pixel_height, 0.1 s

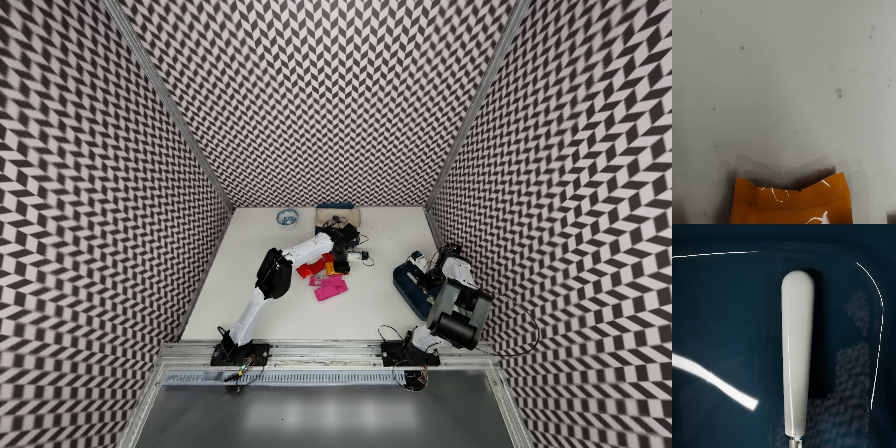R 349 835 364, -13 97 19, 88 3 48, 31. L 29 857 453, 22 97 2, -2 2 -100, 66. Camera 899, -1 78 63, 100 1 0

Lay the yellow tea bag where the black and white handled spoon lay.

R423279079504499500501 L344269019496498504501
